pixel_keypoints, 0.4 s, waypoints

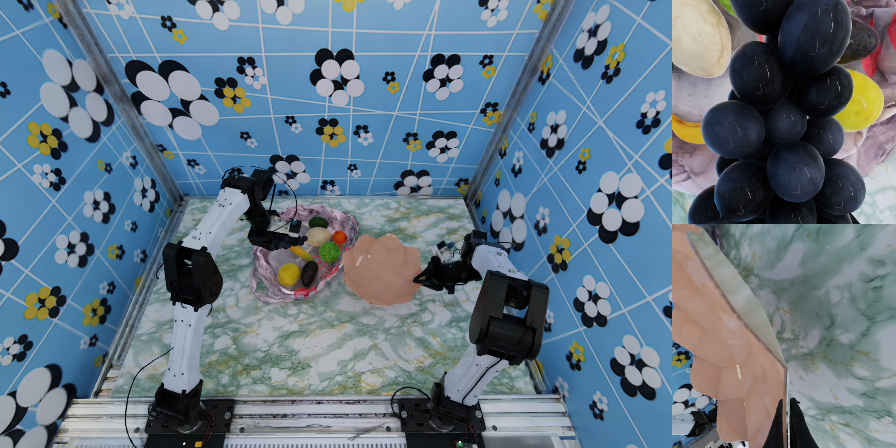R 241 165 899, -64 30 70, 70 61 38, 3. L -196 51 951, 19 59 78, -12 80 -58, 56. Camera 888, 0 -64 -77

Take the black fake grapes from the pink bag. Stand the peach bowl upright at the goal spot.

R603625427562637425565640423 L422489500436532513438517488
